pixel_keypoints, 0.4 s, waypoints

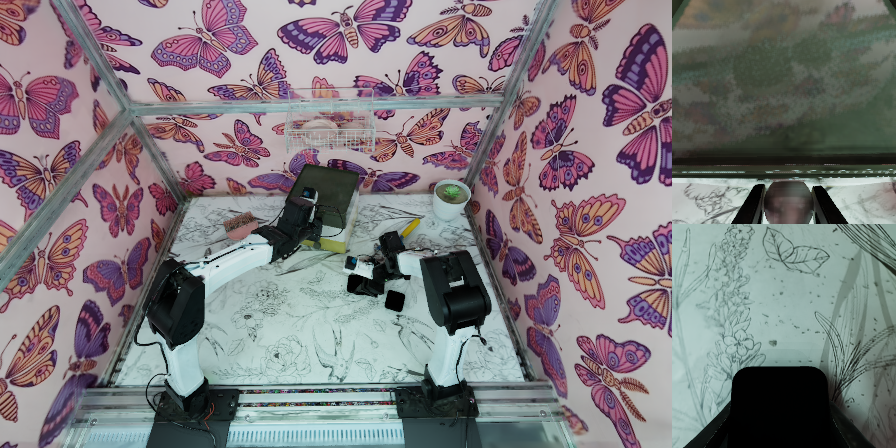R 72 195 971, -62 42 66, 14 -77 63, 57. L -71 -10 932, 25 -25 94, 96 21 -20, 29. Camera 895, -2 -63 -78

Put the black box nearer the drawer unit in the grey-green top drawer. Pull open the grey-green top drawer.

R551568467522601471523573467 L461520485482505488469501485
